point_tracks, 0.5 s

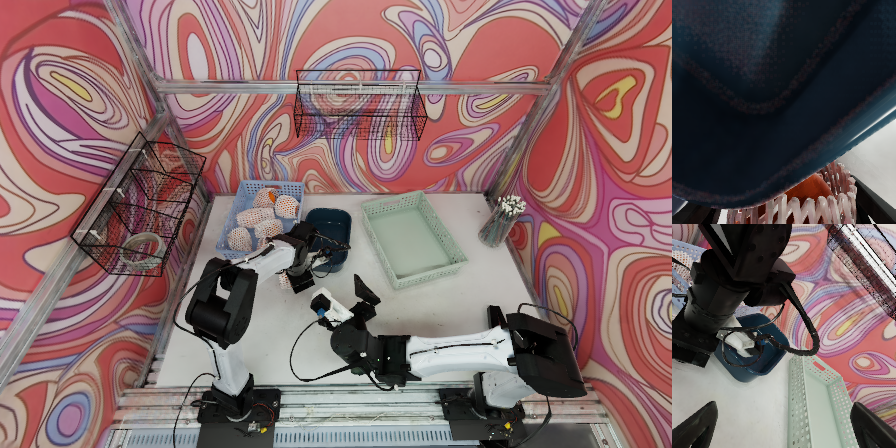R 18 161 737, -21 -66 72, 72 -60 -34, 91. L -127 160 964, -11 40 91, 46 83 -31, 87. Camera 885, 0 -63 -77
0: (355.6, 335.4, 0.651)
1: (327.0, 301.6, 0.757)
2: (360.1, 277.6, 0.718)
10: (295.8, 263.8, 0.854)
11: (303.5, 289.1, 0.947)
12: (289.6, 259.6, 0.980)

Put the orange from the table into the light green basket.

0: (355.6, 335.3, 0.651)
1: (327.1, 301.6, 0.757)
2: (360.2, 277.6, 0.718)
10: (296.1, 264.0, 0.853)
11: (302.8, 287.2, 0.948)
12: (290.8, 261.7, 0.977)
